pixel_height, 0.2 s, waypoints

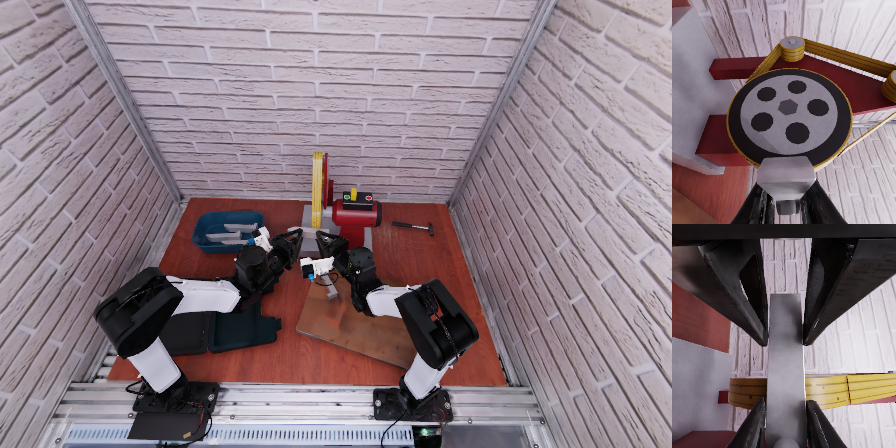R -23 684 524, -63 2 78, 2 -100 5, 27. L -87 683 528, 54 3 84, 5 -100 1, 27. Camera 887, 3 76 65, 100 -3 0

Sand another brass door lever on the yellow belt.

R321238203500500500473 L299236204500500500498
